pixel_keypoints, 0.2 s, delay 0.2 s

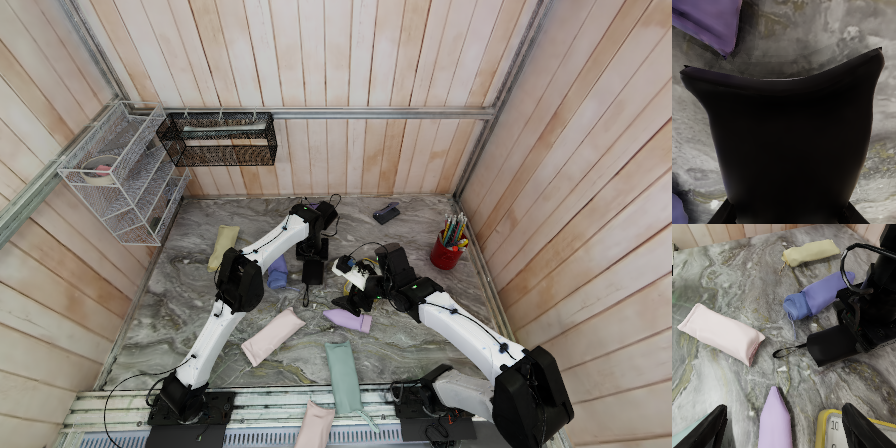R 15 171 783, -78 15 61, 33 -72 60, 79. L -75 119 998, -1 55 83, 100 1 0, 55. Camera 880, 0 -64 -77

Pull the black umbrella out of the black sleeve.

R544594500498622497511570503 L469517400481540420461547409
